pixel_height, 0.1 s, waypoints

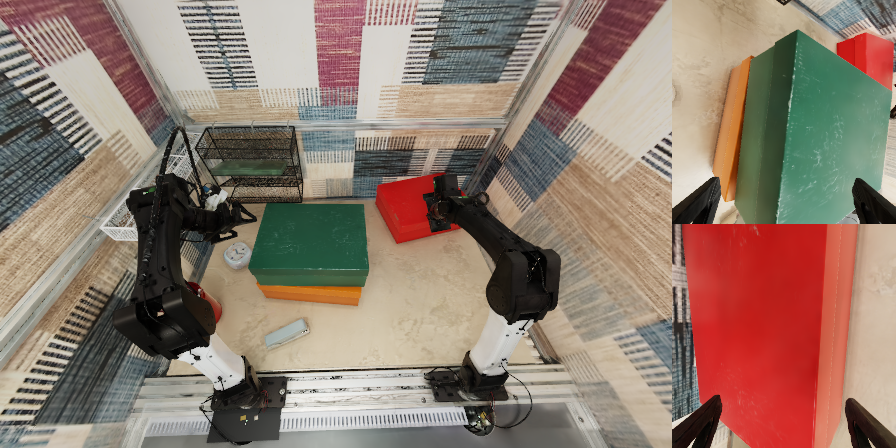R 352 636 567, 17 77 61, 20 58 -79, 91. L -277 515 411, 54 73 41, 78 -62 8, 93. Camera 796, -1 78 63, 100 1 0

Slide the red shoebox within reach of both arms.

R430209165504497503501 L243226281500501500500
